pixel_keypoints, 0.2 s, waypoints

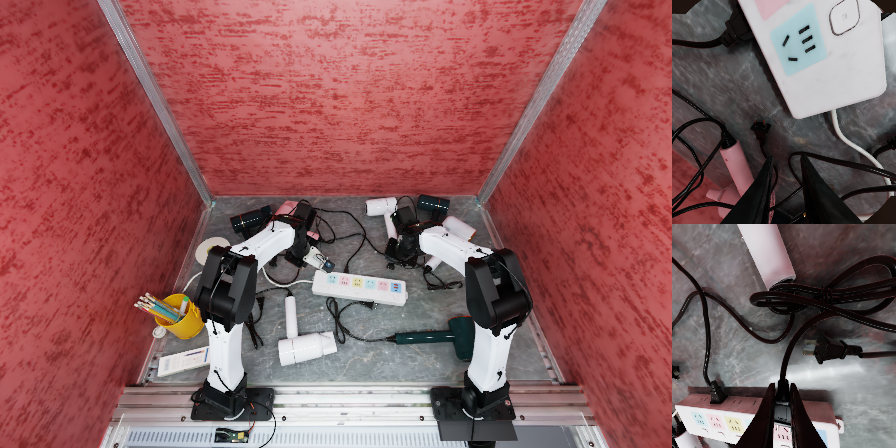R 191 120 950, -15 40 90, 92 39 -2, 16. L -96 118 945, 12 45 88, -53 78 -33, 31. Camera 877, 0 -62 -78

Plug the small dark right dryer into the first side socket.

R561527474546543478551546478 L465541467470563483478538478
